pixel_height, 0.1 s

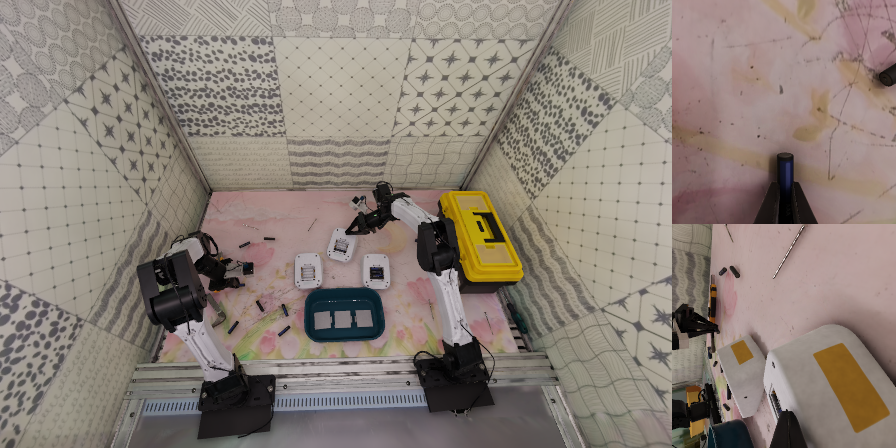R 66 839 601, -82 56 -12, 50 80 32, 0. L -329 884 404, 34 94 1, 8 -2 -100, 9. Camera 902, 2 80 61, 100 -2 0

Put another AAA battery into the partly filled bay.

R349233055499502497500 L250273066511505503491
